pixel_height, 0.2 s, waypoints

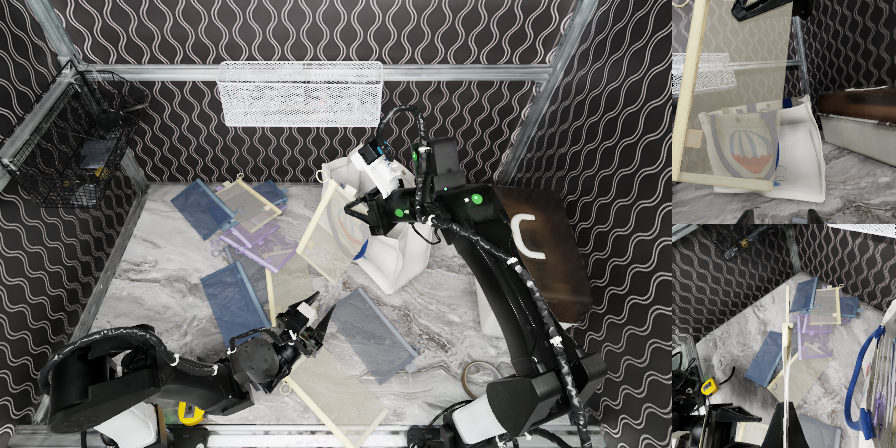R 30 520 458, -78 50 38, 55 28 79, 2. L -24 703 358, 59 -4 80, 80 16 -58, 40. Camera 885, 0 78 63, 100 0 0

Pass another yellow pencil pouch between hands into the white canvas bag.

R356191405509512495498 L304293174489484495500
